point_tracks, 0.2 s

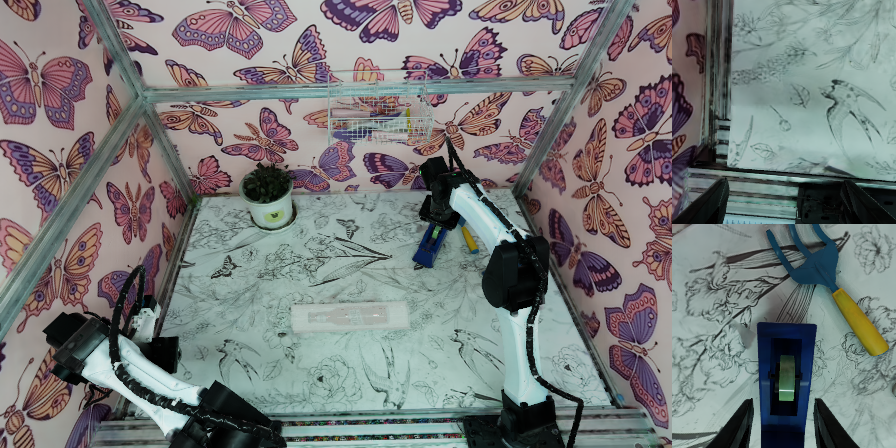R 298 -7 998, 21 32 93, 88 36 -32, 41. L -370 278 718, -2 35 94, 99 -9 5, 79. Camera 889, -2 -64 -77
0: (441.9, 206.4, 0.887)
1: (428.7, 217.8, 1.007)
2: (449.0, 225.3, 0.988)
10: (127.0, 358.2, 0.606)
11: (182.9, 354.8, 0.721)
12: (134.6, 360.0, 0.716)

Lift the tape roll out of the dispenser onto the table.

0: (440.6, 208.9, 0.899)
1: (427.6, 218.6, 1.020)
2: (447.3, 226.2, 1.002)
10: (127.0, 358.2, 0.606)
11: (183.0, 354.7, 0.721)
12: (134.3, 360.0, 0.716)
